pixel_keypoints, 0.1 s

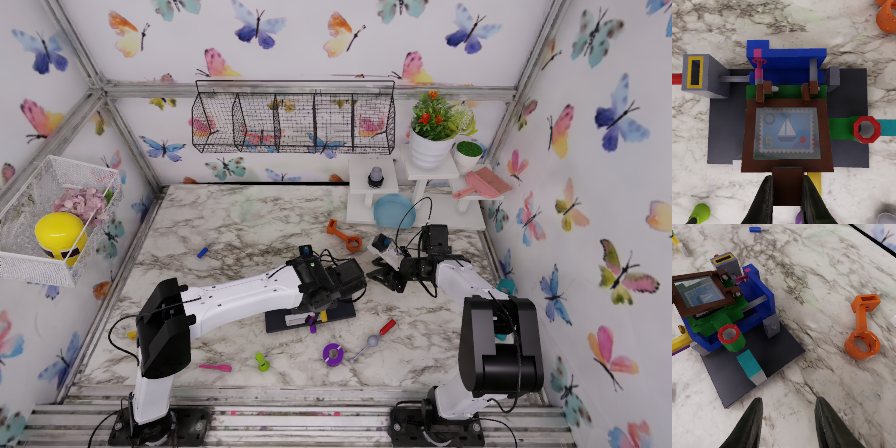R 101 118 875, -75 10 66, 42 -70 58, 37. L -62 176 818, -15 20 97, 97 -13 18, 21. Camera 881, 1 -63 -77

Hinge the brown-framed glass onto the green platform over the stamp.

R580567500535578503542557497 L482628511481604509473606515
